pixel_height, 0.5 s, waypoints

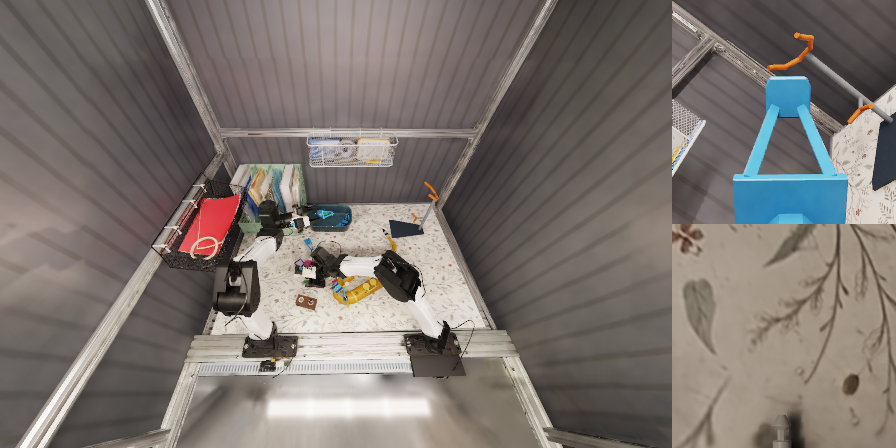R -137 883 380, -67 74 -3, -5 0 100, 33. L -75 581 524, 97 -3 24, 17 79 -59, 31. Camera 897, -1 77 63, 100 1 0

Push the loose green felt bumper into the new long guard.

R308282015500500501467 L318214316500500500469
